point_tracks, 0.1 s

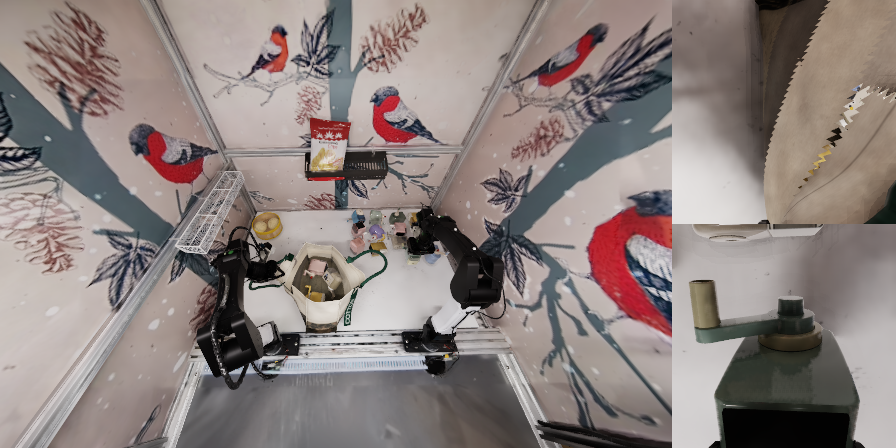R 368 135 875, 1 57 82, 100 0 -2, 54. L -225 203 761, 53 32 79, 84 -32 -43, 10. Camera 884, 0 -65 -76
0: (424.8, 240.0, 0.776)
1: (407.1, 252.9, 0.875)
2: (423.1, 253.0, 0.874)
10: (254.7, 270.3, 0.666)
11: (283.2, 273.3, 0.754)
12: (277.8, 274.9, 0.767)

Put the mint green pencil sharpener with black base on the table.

0: (423.7, 242.0, 0.793)
1: (410.4, 253.8, 0.893)
2: (417.4, 253.6, 0.893)
10: (254.7, 270.3, 0.666)
11: (282.7, 273.4, 0.755)
12: (278.3, 274.7, 0.766)
